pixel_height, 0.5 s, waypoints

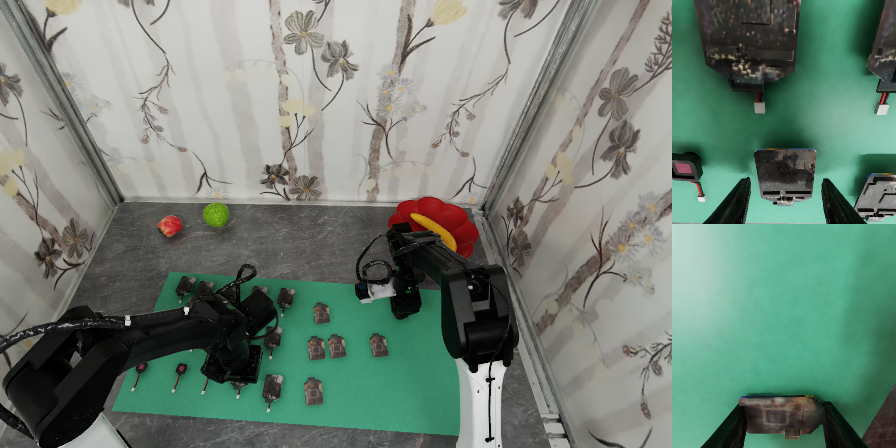R 192 859 497, 1 100 -1, -5 1 100, 51. L -177 848 311, -1 100 -4, 100 1 -7, 53. Camera 874, 3 74 67, 100 -4 0

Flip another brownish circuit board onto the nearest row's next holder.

R402298059501506505489 L238369068503503493501
